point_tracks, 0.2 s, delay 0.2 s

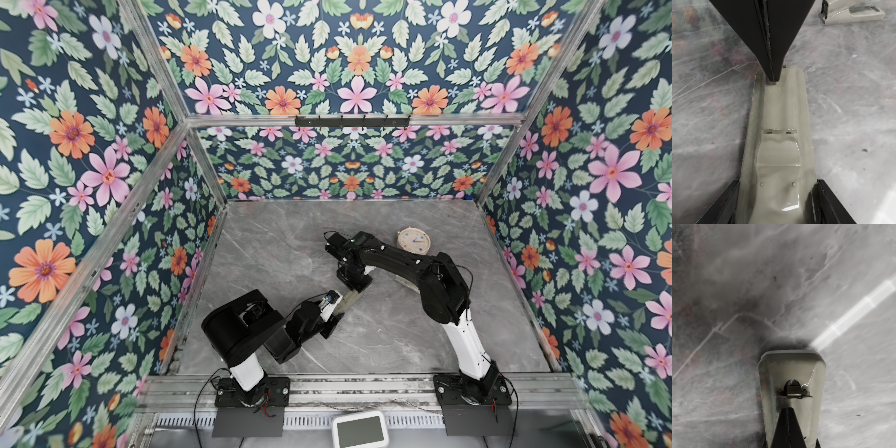R 58 217 930, 0 64 77, 70 55 -46, 0. L -1 288 912, 61 -14 78, 71 54 -45, 49. Camera 901, 0 -64 -77
0: (355.0, 269.8, 0.838)
1: (350.9, 286.0, 0.934)
2: (355.2, 289.9, 0.925)
10: (311.4, 325.7, 0.818)
11: (343.2, 317.5, 0.897)
12: (328.5, 303.3, 0.928)

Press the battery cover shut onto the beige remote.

0: (354.8, 272.5, 0.844)
1: (351.0, 289.0, 0.939)
2: (355.3, 292.8, 0.929)
10: (311.4, 325.6, 0.818)
11: (338.5, 312.9, 0.907)
12: (332.9, 307.6, 0.918)
